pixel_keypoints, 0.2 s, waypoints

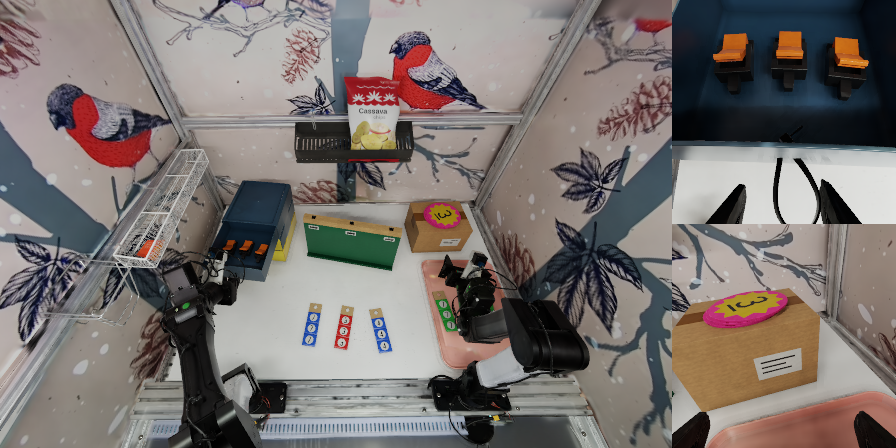R 415 125 899, 20 -65 74, 97 22 -7, 96. L -310 165 788, 7 -13 99, 100 7 -6, 45. Camera 899, -1 -64 -77

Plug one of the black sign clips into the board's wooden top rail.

L372608500408585498384580501
